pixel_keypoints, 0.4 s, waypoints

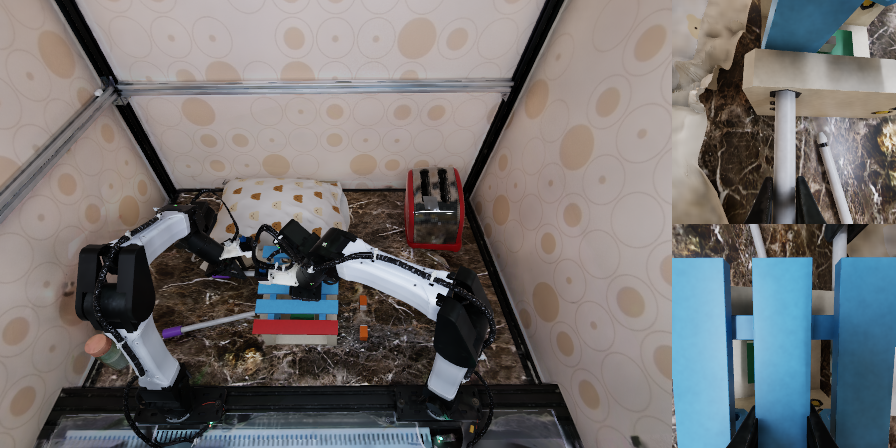R -92 156 766, -34 44 83, 1 -88 48, 32. L -260 136 870, 58 59 56, -1 69 -72, 15. Camera 866, 0 -64 -76

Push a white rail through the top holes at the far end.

R476570501462607503463582498 L374538500406585492411560509
